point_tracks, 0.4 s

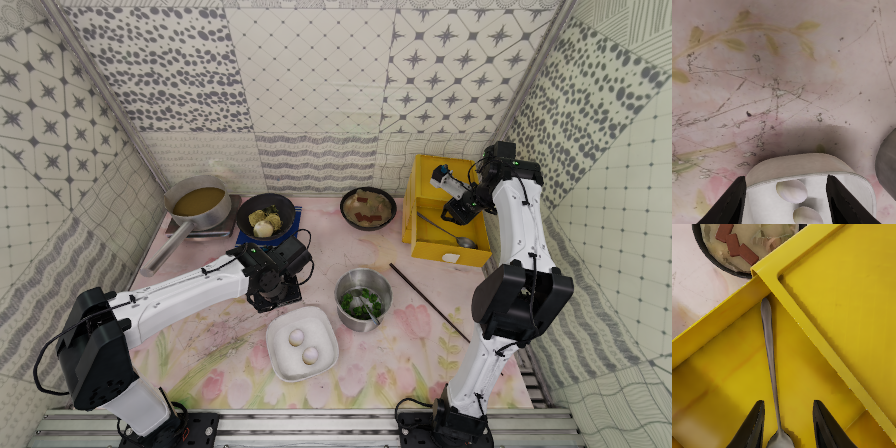R 307 -30 768, -19 25 95, 75 -58 31, 36. L -141 193 735, -2 44 90, 96 -26 14, 59. Camera 800, 1 -63 -78
0: (479.5, 198.0, 0.654)
1: (443.1, 218.8, 0.759)
2: (456.1, 207.1, 0.776)
10: (273.0, 287.4, 0.627)
11: (296.4, 293.9, 0.740)
12: (266.4, 302.9, 0.729)

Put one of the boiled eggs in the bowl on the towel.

0: (476.1, 202.4, 0.669)
1: (441.3, 226.4, 0.768)
2: (452.8, 214.9, 0.789)
10: (277.9, 305.9, 0.612)
11: (303.2, 316.9, 0.716)
12: (272.8, 326.5, 0.706)
